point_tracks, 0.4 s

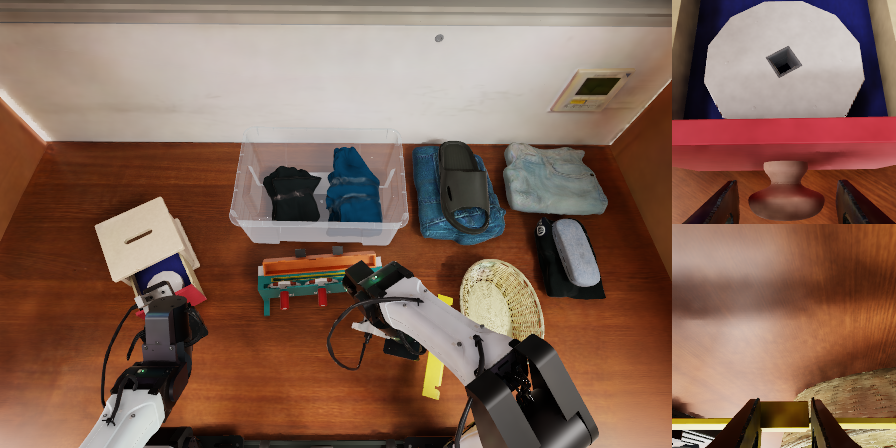R 166 227 726, 48 47 74, 26 -88 39, 21. L -330 188 758, -36 -19 91, 86 -45 25, 45. Camera 820, 1 -47 -88
0: (398.5, 322.0, 0.637)
1: (418.1, 348.9, 0.718)
2: (421.6, 327.9, 0.734)
10: (174.7, 343.1, 0.649)
11: (191.9, 306.9, 0.766)
12: (161.4, 322.9, 0.750)

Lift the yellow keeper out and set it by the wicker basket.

0: (395.2, 330.6, 0.680)
1: (414.6, 356.0, 0.758)
2: (416.7, 341.7, 0.772)
10: (174.5, 342.3, 0.647)
11: (192.2, 304.9, 0.764)
12: (161.3, 321.1, 0.748)
